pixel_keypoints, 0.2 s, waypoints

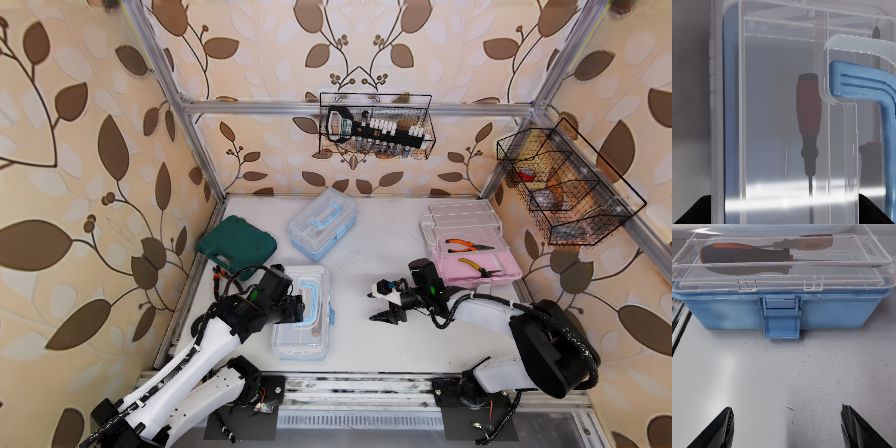R 110 245 825, -88 30 38, 2 -76 65, 62. L -135 236 781, 21 22 95, 98 -12 -18, 77. Camera 882, 0 -64 -77

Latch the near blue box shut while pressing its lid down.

R576610499538644496536601502 L434629500466621504437625499
